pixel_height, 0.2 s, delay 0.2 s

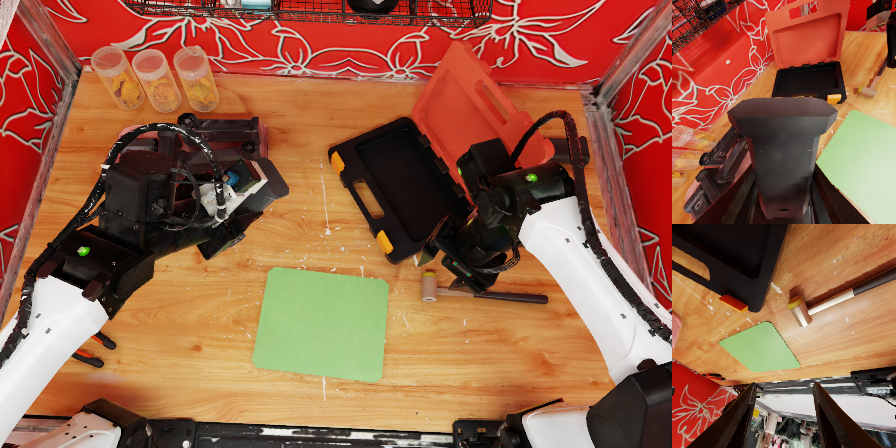R 169 708 241, -32 94 -8, 79 22 -58, 57. L -121 631 320, 57 59 58, 55 26 -80, 49. Camera 852, 1 91 41, 100 -2 0

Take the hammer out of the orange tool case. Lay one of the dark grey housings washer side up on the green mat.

R415267192525433535510 L262224309521512428458
